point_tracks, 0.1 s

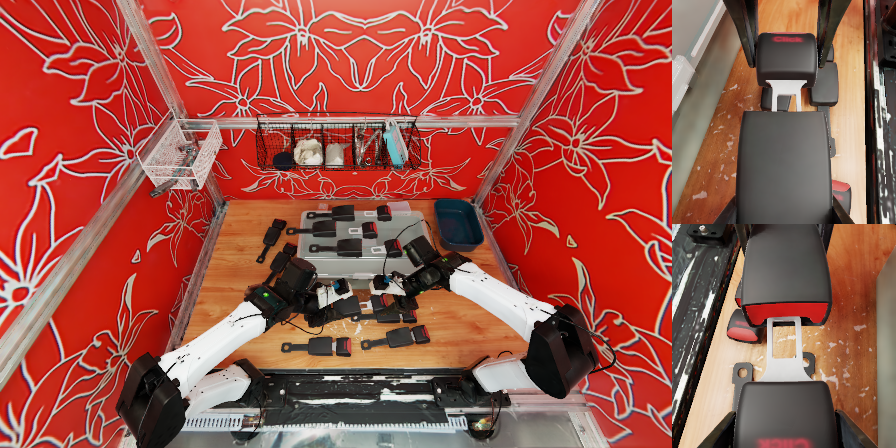R 131 226 775, -69 56 46, -17 -74 65, 53. L 8 235 755, 75 31 58, 19 74 -64, 48. Camera 887, 0 -65 -76
0: (416.2, 283.6, 0.719)
1: (385.3, 315.1, 0.751)
2: (378.2, 291.4, 0.799)
10: (303.4, 302.2, 0.685)
11: (341.2, 320.4, 0.733)
12: (336.5, 297.3, 0.777)

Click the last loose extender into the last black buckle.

0: (409.1, 283.7, 0.718)
1: (376.5, 308.3, 0.763)
2: (373.6, 297.9, 0.784)
10: (303.4, 302.9, 0.685)
11: (339.6, 313.3, 0.747)
12: (337.9, 305.0, 0.763)
